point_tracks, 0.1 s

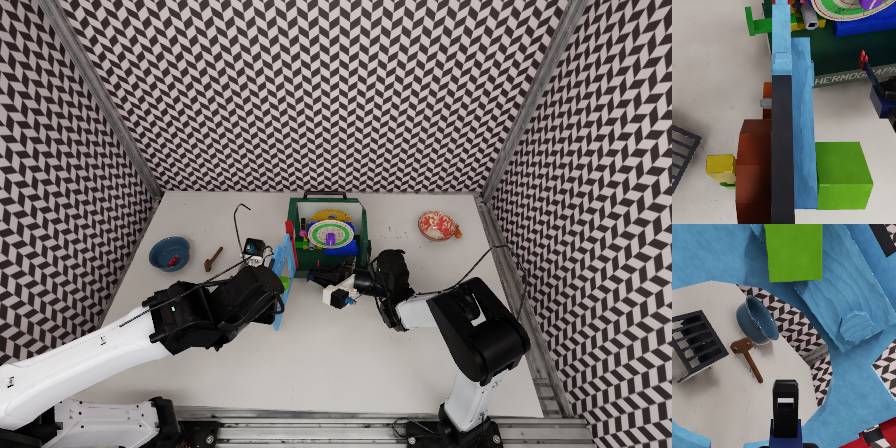R -49 120 800, -98 -12 15, 8 -96 -26, 10. L -148 133 693, 13 -10 99, 99 13 -11, 8. Camera 870, 0 -64 -77
0: (366.1, 282.7, 0.781)
1: (314.8, 281.1, 0.804)
2: (315.6, 269.3, 0.796)
10: (239.4, 309.7, 0.575)
11: (270.0, 290.4, 0.692)
12: (256.8, 288.4, 0.695)

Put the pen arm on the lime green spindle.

0: (364.0, 281.1, 0.779)
1: (312.5, 277.1, 0.797)
2: (313.1, 269.3, 0.791)
10: (239.3, 309.7, 0.575)
11: (268.2, 290.1, 0.692)
12: (258.7, 288.7, 0.695)
